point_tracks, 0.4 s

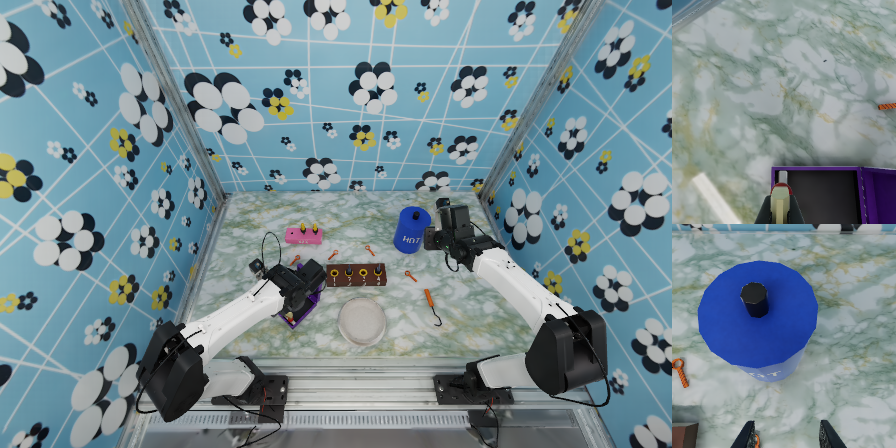R 303 33 861, 0 -11 99, 100 -1 0, 36. L -186 201 798, -47 14 87, 67 -58 46, 8. Camera 884, -1 -62 -78
0: (448.1, 241.2, 0.741)
1: (423.5, 234.5, 0.861)
2: (441.5, 234.3, 0.861)
10: (284.6, 296.5, 0.694)
11: (275.7, 289.6, 0.805)
12: (268.1, 296.3, 0.792)

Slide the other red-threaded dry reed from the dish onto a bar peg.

0: (448.2, 241.1, 0.742)
1: (423.5, 234.3, 0.861)
2: (441.8, 234.1, 0.861)
10: (285.7, 297.4, 0.701)
11: (276.2, 291.5, 0.811)
12: (270.9, 296.3, 0.802)
